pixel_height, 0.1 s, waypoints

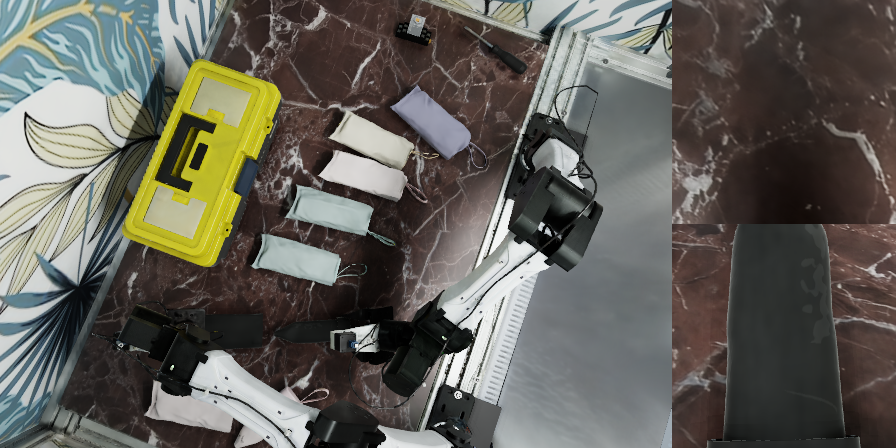R 23 882 -115, -75 67 1, -2 -3 100, 52. L -302 862 -118, -37 93 -2, -2 2 100, 55. Camera 909, 0 99 11, 100 0 0

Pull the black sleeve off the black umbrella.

R346331038497503503460 L184333048500499501460
